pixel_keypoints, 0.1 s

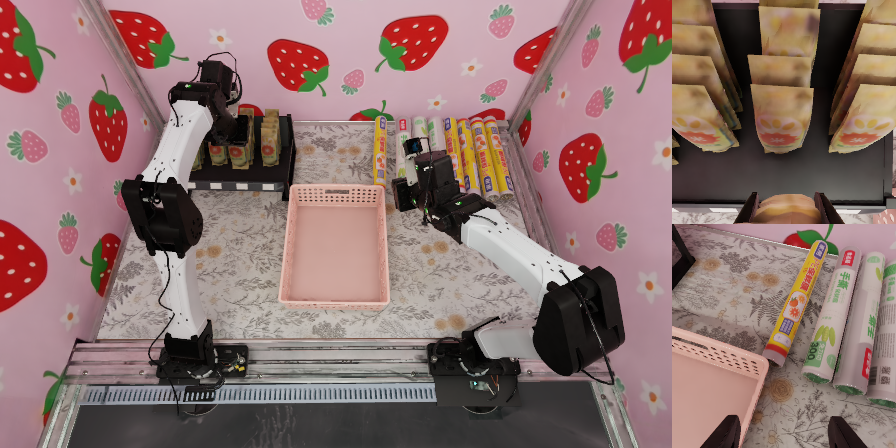R 164 -96 873, -19 -35 92, 96 -24 11, 54. L -256 -214 945, 1 11 99, 100 3 -2, 32. Camera 889, -1 -51 -86

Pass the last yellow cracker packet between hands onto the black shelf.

R592462495556444495583434495 L387354517410381515393380514
